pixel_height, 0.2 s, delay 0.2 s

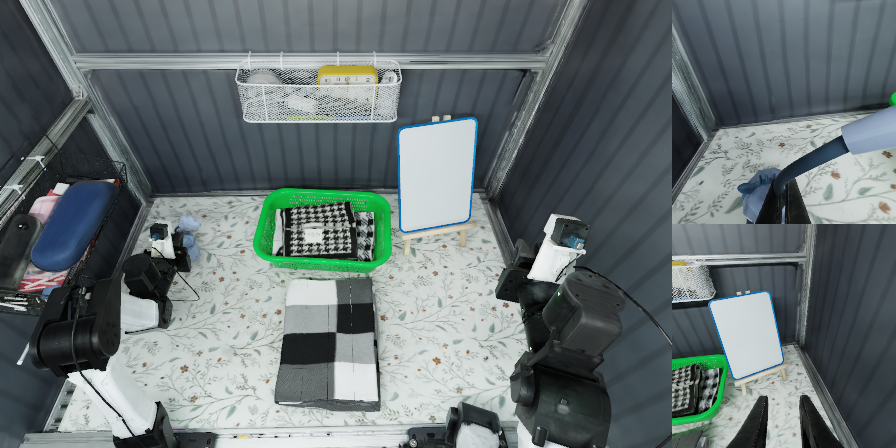R 299 464 333, 23 17 96, 97 0 -23, 22. L -416 755 581, 2 10 99, 99 10 -3, 1. Camera 895, 0 77 64, 100 1 0

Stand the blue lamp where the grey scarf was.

R530248431500500500501 L173214242501490499499
